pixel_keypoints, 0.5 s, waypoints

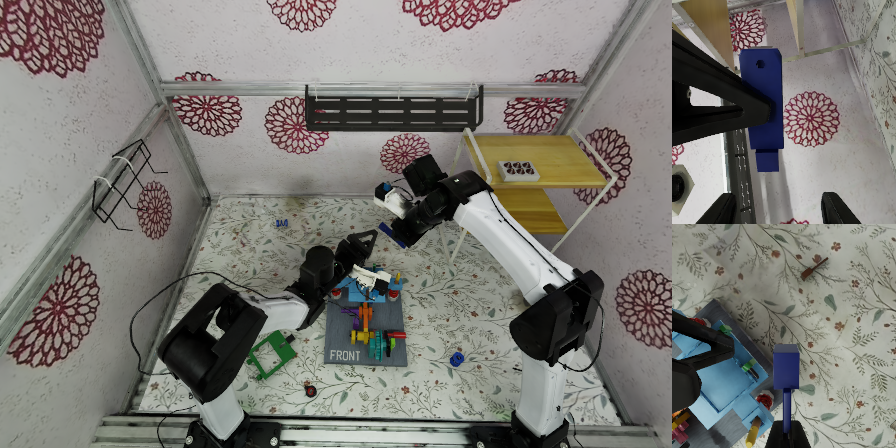R 149 28 771, -32 37 87, 69 -54 48, 4. L 82 39 774, 69 -54 49, -18 53 83, 47. Camera 833, -1 -65 -76

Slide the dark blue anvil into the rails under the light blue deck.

R587488500558520502562514498 L508555513536522515545501506
